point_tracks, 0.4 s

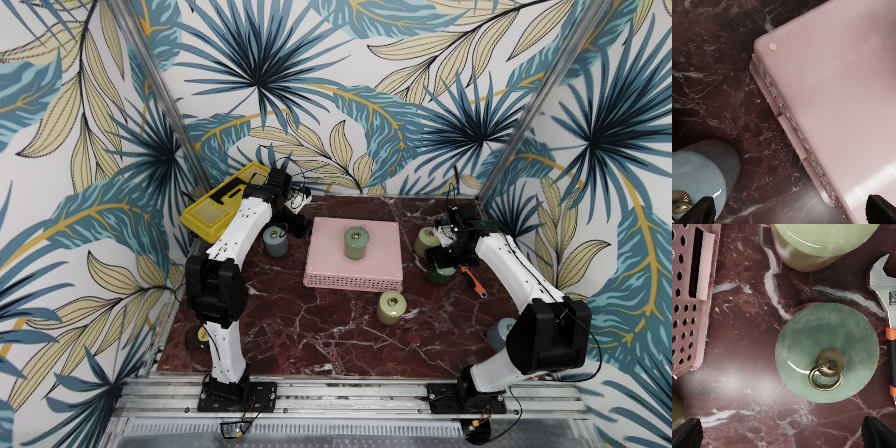R 325 123 854, -3 43 90, 99 -12 9, 89. L -123 14 892, 26 33 91, 84 39 -39, 89. Camera 880, 2 -62 -79
0: (459.2, 250.9, 0.745)
1: (425.3, 266.7, 0.849)
2: (459.2, 261.9, 0.859)
10: (281.0, 214.6, 0.783)
11: (311.2, 235.2, 0.871)
12: (284.6, 221.6, 0.913)

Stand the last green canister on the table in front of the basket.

0: (468.1, 243.2, 0.776)
1: (432.9, 260.5, 0.874)
2: (462.8, 251.4, 0.897)
10: (261.3, 214.3, 0.820)
11: (289.2, 229.0, 0.926)
12: (259.0, 221.2, 0.944)
